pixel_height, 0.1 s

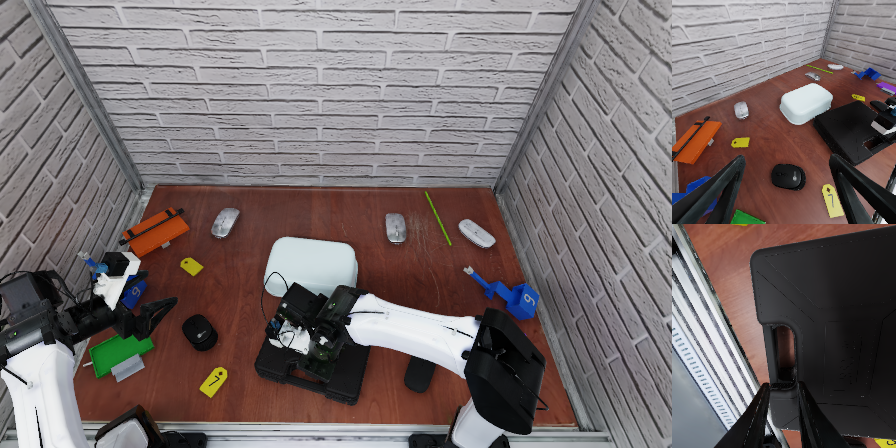R -31 784 263, -21 98 -4, 35 12 93, 29. L -334 637 357, 57 41 71, 78 1 -63, 91. Camera 881, 1 77 63, 100 -2 0

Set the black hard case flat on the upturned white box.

R312367095508499499499 L155289244500500500501
